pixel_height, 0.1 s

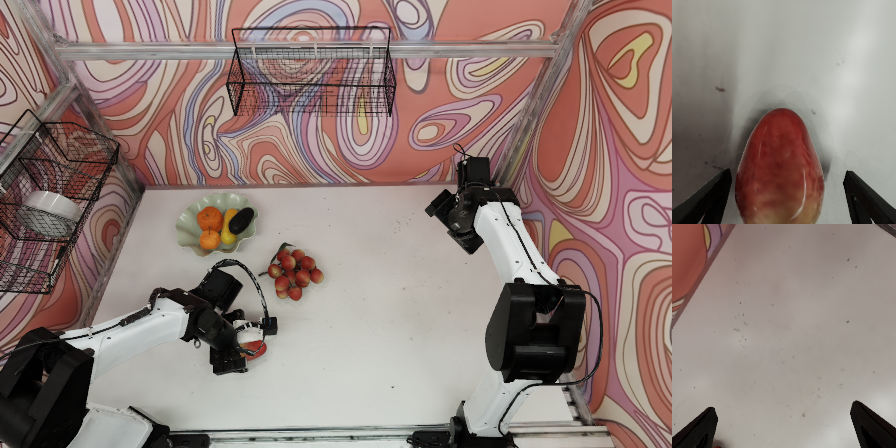R 262 704 555, 1 88 48, 68 34 -64, 95. L -221 852 316, 25 97 4, 19 -1 -98, 83. Camera 883, -1 78 63, 100 1 0

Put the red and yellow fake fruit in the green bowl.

R450227179 L244348029501499499494
